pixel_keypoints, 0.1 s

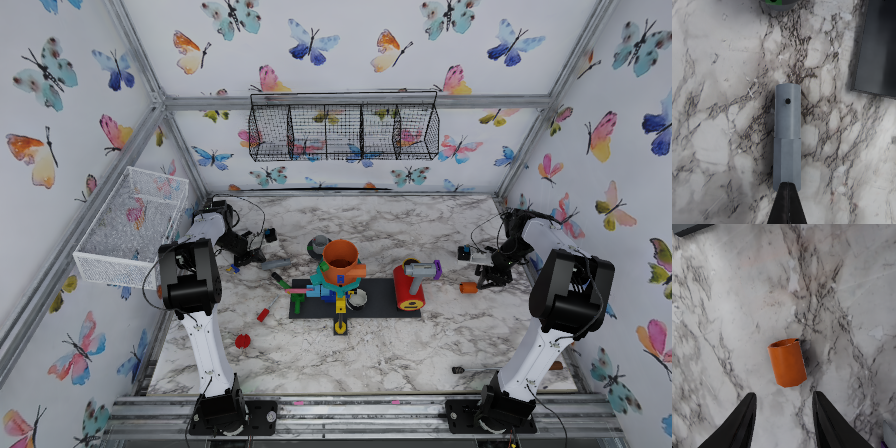R 421 162 911, -26 65 72, 23 -68 70, 46. L -233 112 982, 49 47 73, 20 76 -62, 0. Camera 881, 0 -63 -77

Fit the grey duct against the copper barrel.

R669547503644596506639564508 L399529500427557500426549500
